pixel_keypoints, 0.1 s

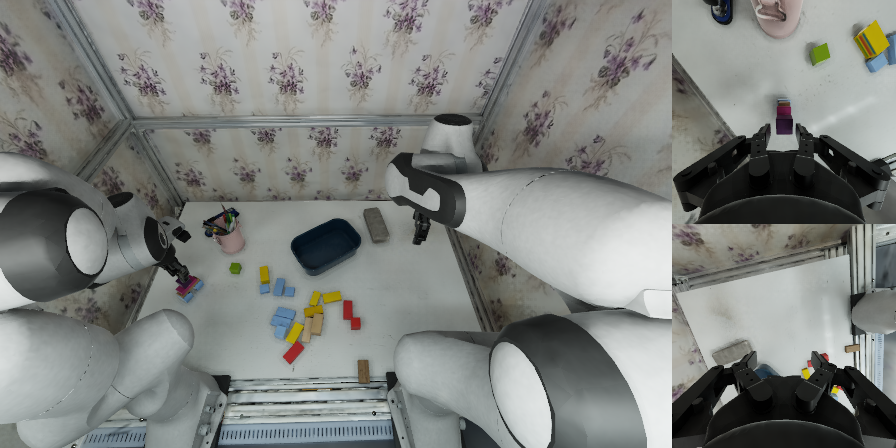R 225 16 788, 0 66 75, -18 74 -65, 85. L -489 157 878, -1 64 77, 89 36 -29, 40. Camera 895, 1 -64 -77

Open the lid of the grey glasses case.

R578457583574482569565518582 L319530457351575454327555469
